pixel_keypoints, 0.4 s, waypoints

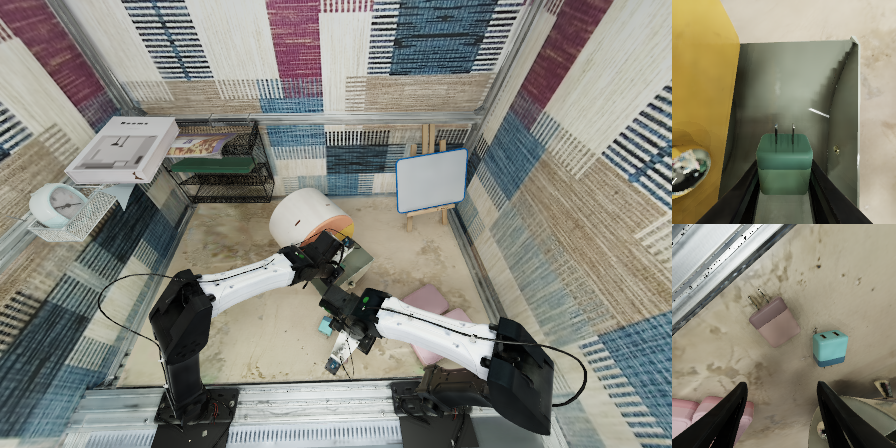R 40 307 686, -10 55 83, -83 -51 24, 73. L -5 146 795, 33 20 92, 68 63 -38, 41. Camera 800, -1 -63 -78

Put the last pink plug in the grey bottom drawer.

R522649500529679499500647501 L485568545504577543494562536
